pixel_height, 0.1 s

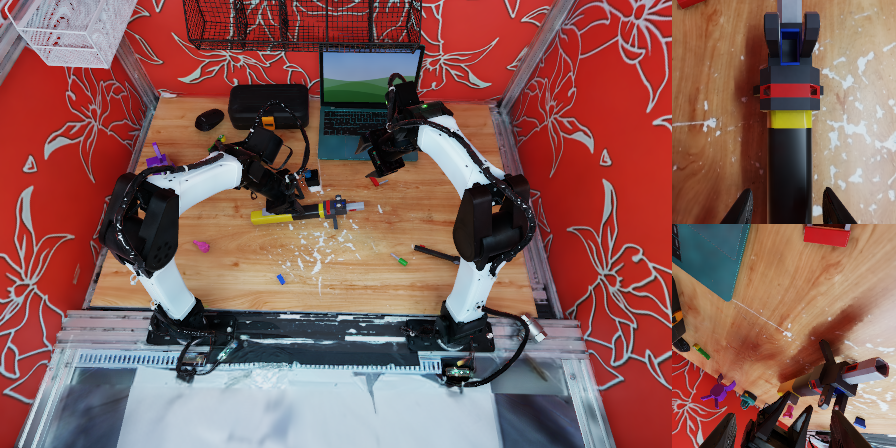R 77 714 537, -51 84 18, 41 42 -81, 58. L -88 792 465, 56 83 3, 4 1 -100, 45. Camera 869, 1 89 46, 100 -1 0

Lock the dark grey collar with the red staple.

R371168119488504474501 L298203084500499500501
